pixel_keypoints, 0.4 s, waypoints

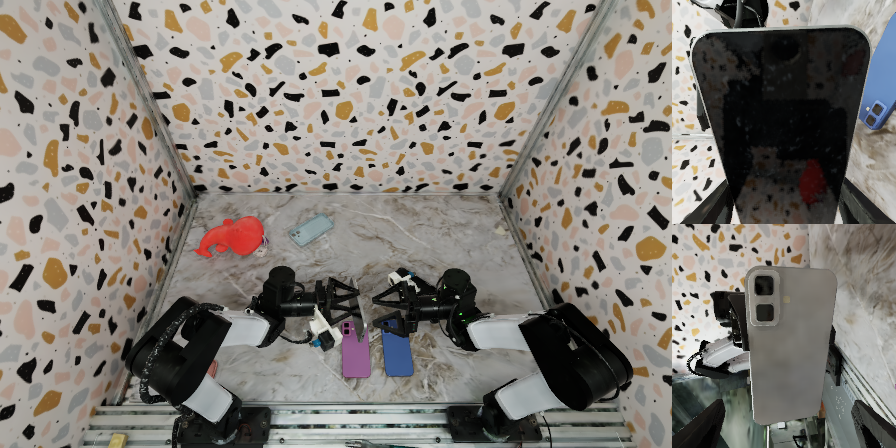R 98 205 781, -100 8 3, 8 75 66, 93. L 37 190 808, 98 2 19, -14 76 63, 71. Camera 893, 1 -64 -77

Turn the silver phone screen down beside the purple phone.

R595622497547611468542646492 L468610499518622475521598467
